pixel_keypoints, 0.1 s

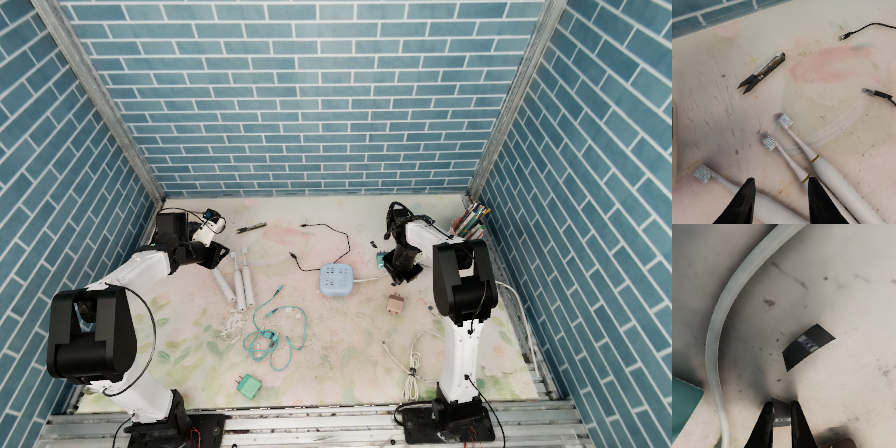R 185 167 996, -1 66 75, 63 59 -50, 13. L -330 72 949, 31 -1 95, 90 31 -29, 38. Camera 881, 0 -65 -76

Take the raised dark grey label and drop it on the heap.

R569545485560578483565584489 L369561453412556448398541450
